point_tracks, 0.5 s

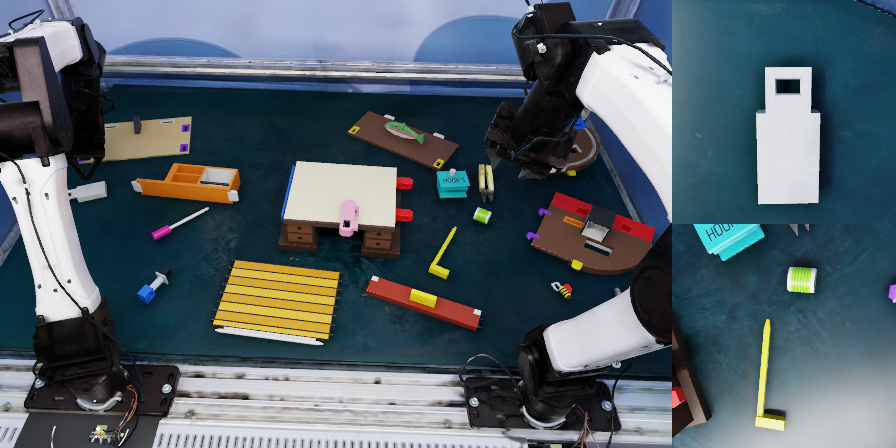R 251 -84 721, -1 37 93, 89 43 -16, 34. L -460 -111 921, -27 70 66, -31 -71 63, 55. Camera 686, 0 -68 -74
0: (543.1, 119.0, 0.610)
1: (492.7, 158.4, 0.725)
2: (528.1, 173.6, 0.717)
10: (81.5, 107.9, 0.842)
11: (85.8, 151.0, 0.944)
12: (85.8, 177.0, 0.897)

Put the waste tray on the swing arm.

0: (543.0, 119.0, 0.609)
1: (492.5, 158.2, 0.725)
2: (528.4, 173.6, 0.717)
10: (90.3, 109.1, 0.861)
11: (94.8, 152.6, 0.963)
12: (95.1, 177.0, 0.916)
